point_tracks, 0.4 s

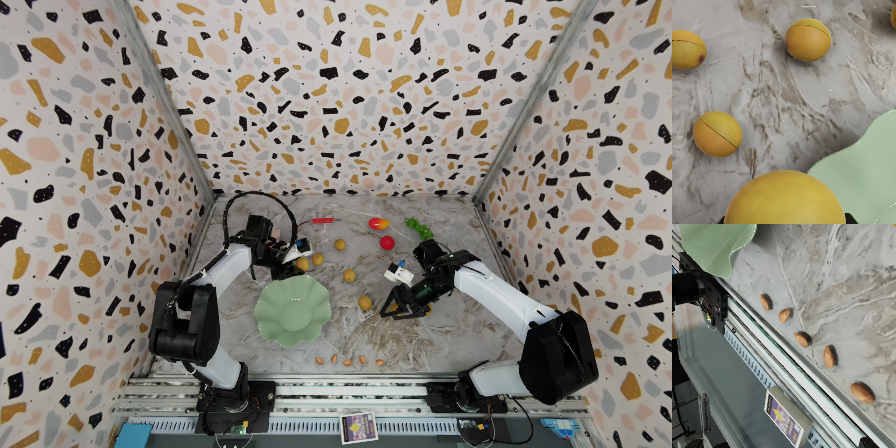R 147 241 752, -72 61 32, 61 36 71, 66. L -116 130 879, 64 30 71, 23 81 -54, 45. Camera 876, 1 -65 -76
0: (427.8, 289.9, 0.713)
1: (382.9, 311.8, 0.721)
2: (398.0, 315.9, 0.782)
10: (267.9, 257.3, 0.794)
11: (300.6, 274.9, 0.861)
12: (297.4, 256.3, 0.897)

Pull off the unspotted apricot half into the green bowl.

0: (427.8, 289.9, 0.713)
1: (382.9, 311.8, 0.722)
2: (397.9, 316.0, 0.781)
10: (288.4, 290.2, 0.710)
11: (331.0, 297.2, 0.764)
12: (324.0, 276.7, 0.798)
